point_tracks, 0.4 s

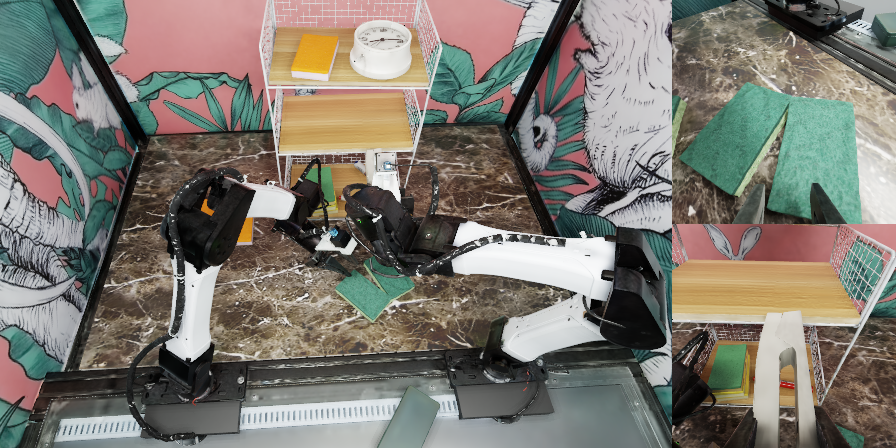R 82 -69 748, -4 -60 80, 100 -6 0, 33. L 31 99 884, 78 61 15, -51 75 -42, 28. Camera 838, 0 -57 -82
0: (387.0, 226.0, 0.652)
1: (364.6, 189.3, 0.748)
2: (392.0, 187.8, 0.748)
10: (308.1, 235.3, 0.866)
11: (344.0, 275.5, 0.873)
12: (354.5, 258.7, 0.894)

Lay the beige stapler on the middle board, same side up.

0: (382.8, 216.7, 0.634)
1: (370.8, 177.5, 0.727)
2: (381.3, 177.5, 0.727)
10: (306.1, 239.5, 0.864)
11: (341.8, 281.1, 0.859)
12: (353.1, 264.7, 0.882)
